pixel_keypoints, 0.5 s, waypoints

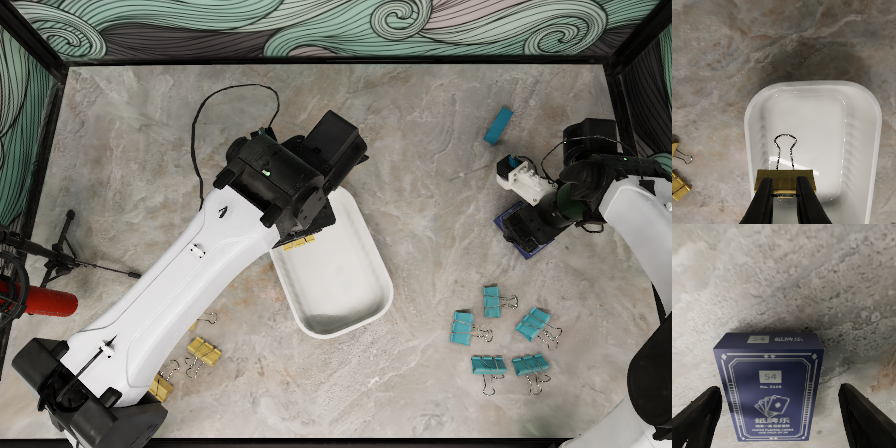R 337 -2 761, -5 22 98, 81 -56 16, 79. L -65 -6 631, -10 10 99, 93 -34 13, 19. Camera 753, -1 -30 -95

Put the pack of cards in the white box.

R727478508667530505711482508 L455476494463487494450495498
